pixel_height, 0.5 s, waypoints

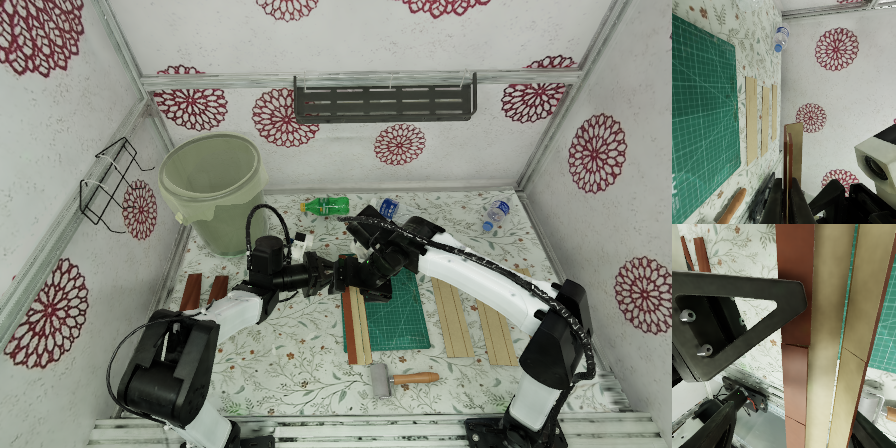R 15 680 370, -48 88 1, 88 48 2, 77. L -4 698 443, 92 24 32, 25 -97 1, 4. Camera 878, -1 77 64, 100 2 0

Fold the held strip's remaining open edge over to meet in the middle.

R348294203500499499499 L340270179500500500496
